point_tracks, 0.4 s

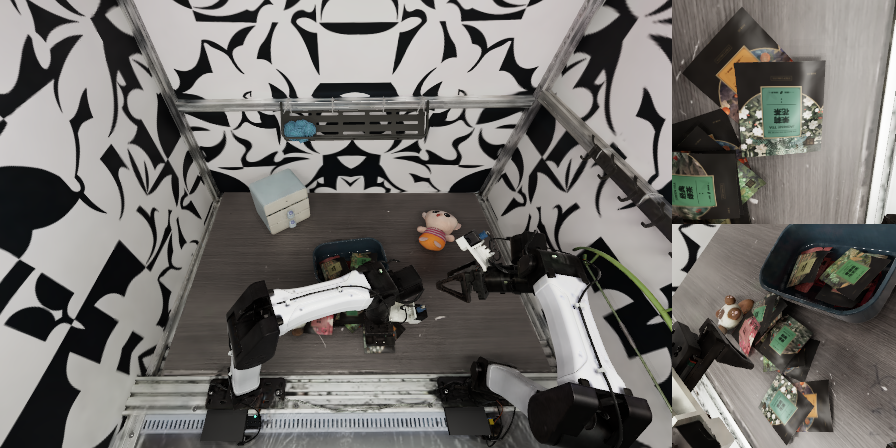R 275 138 701, -78 13 61, 60 -12 79, 87. L 110 266 749, 12 62 77, 0 78 -63, 86. Camera 883, 0 -63 -78
0: (502.9, 279.1, 0.628)
1: (441.0, 286.1, 0.659)
2: (453.4, 274.2, 0.744)
10: (377.7, 306.8, 0.657)
11: (379.8, 346.0, 0.716)
12: (376.0, 305.5, 0.783)

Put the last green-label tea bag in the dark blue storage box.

0: (502.9, 279.2, 0.628)
1: (440.9, 286.2, 0.659)
2: (453.4, 274.2, 0.744)
10: (372.1, 319.5, 0.696)
11: (377.7, 354.2, 0.758)
12: (374.4, 314.2, 0.823)
